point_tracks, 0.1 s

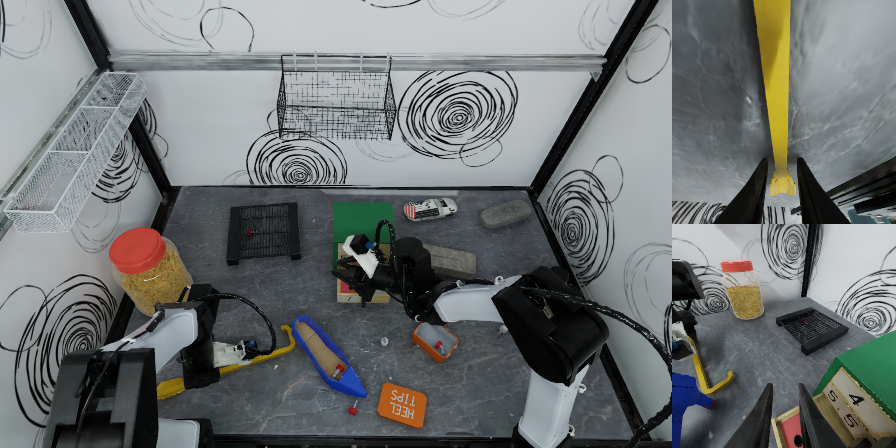R 8 101 866, -88 -13 46, 41 -69 59, 26. L -288 329 826, -17 69 71, 32 72 -62, 31. Camera 861, 1 -64 -76
0: (389.6, 278.7, 0.810)
1: (335.4, 276.4, 0.852)
2: (343.8, 260.8, 0.880)
10: (197.9, 351.2, 0.741)
11: (203.9, 387.8, 0.810)
12: (201.4, 365.2, 0.842)

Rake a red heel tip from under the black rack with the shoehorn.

0: (389.5, 278.7, 0.810)
1: (335.4, 276.3, 0.852)
2: (343.7, 260.8, 0.879)
10: (197.9, 351.1, 0.741)
11: (203.8, 386.7, 0.812)
12: (201.5, 366.2, 0.840)
